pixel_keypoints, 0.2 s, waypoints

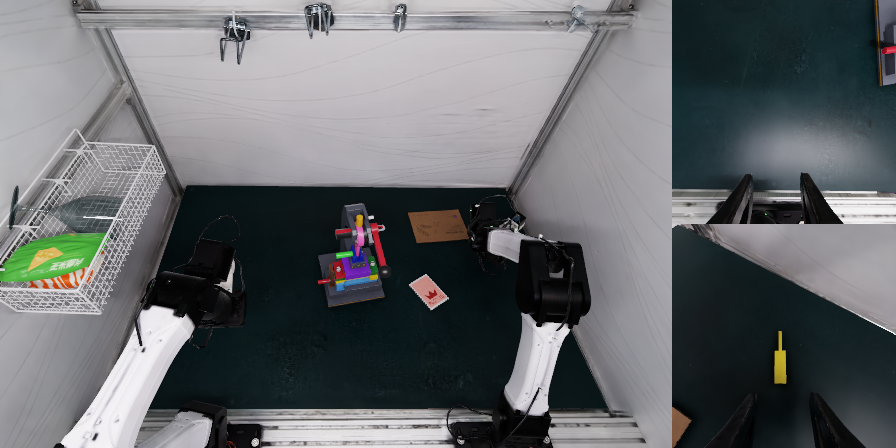R 475 75 1040, 59 16 79, 56 63 -54, 40. L -225 189 748, -1 35 94, 100 -1 2, 40. Camera 877, 1 -64 -77

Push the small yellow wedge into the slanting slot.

R653531519653526520671549517 L377621499411632500380633500
